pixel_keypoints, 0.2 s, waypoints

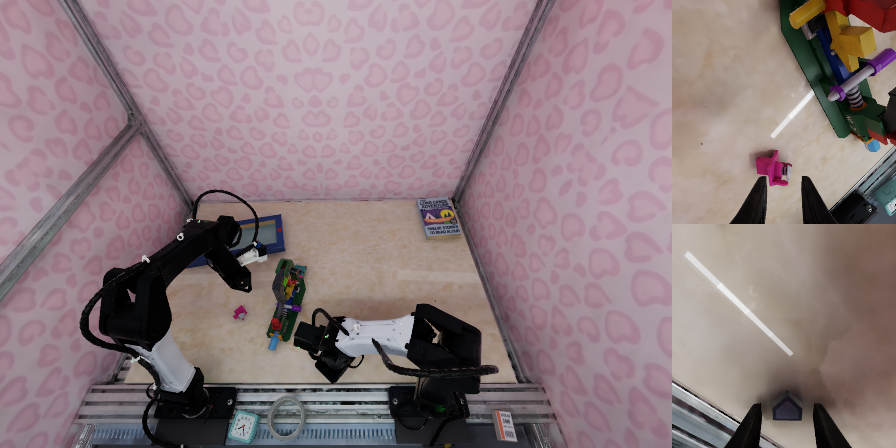R 3 403 796, 1 64 77, 66 -58 48, 37. L -277 193 864, 28 72 63, 67 33 -67, 26. Camera 884, -2 -64 -77

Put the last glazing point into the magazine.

R501693500495722503506702498 L390556500413598504408589496
